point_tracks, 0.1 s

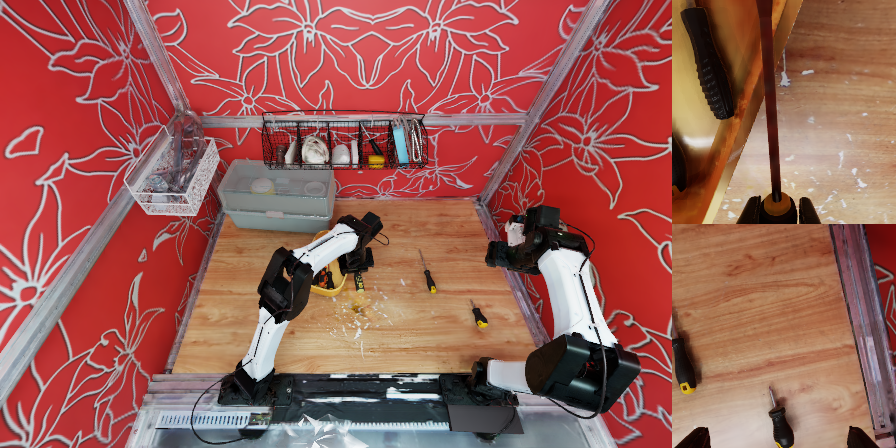R 478 107 783, 12 27 96, 97 18 -17, 70. L 69 158 912, 9 59 80, 99 -13 -2, 20. Camera 890, -1 -64 -77
0: (525.1, 254.8, 0.668)
1: (485.5, 258.2, 0.790)
2: (519.1, 264.6, 0.775)
10: (355.5, 252.9, 0.816)
11: (362.5, 270.3, 0.912)
12: (350.8, 271.8, 0.913)

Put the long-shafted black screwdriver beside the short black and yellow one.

10: (366.3, 257.1, 0.786)
11: (372.3, 273.3, 0.883)
12: (366.2, 274.5, 0.885)
